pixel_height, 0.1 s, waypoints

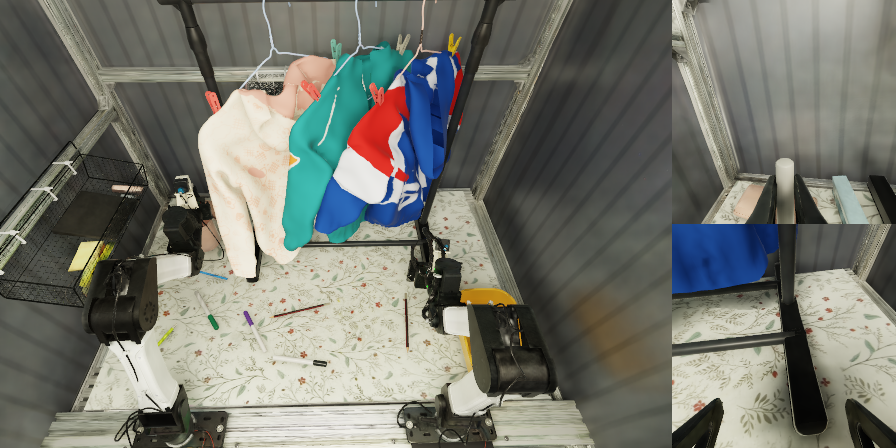R 257 806 520, 7 43 90, 99 5 -10, 92. L -423 664 679, -22 -6 97, 97 11 22, 11. Camera 889, -1 77 64, 100 1 0

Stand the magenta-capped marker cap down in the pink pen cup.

R430262084 L196205174499500501489
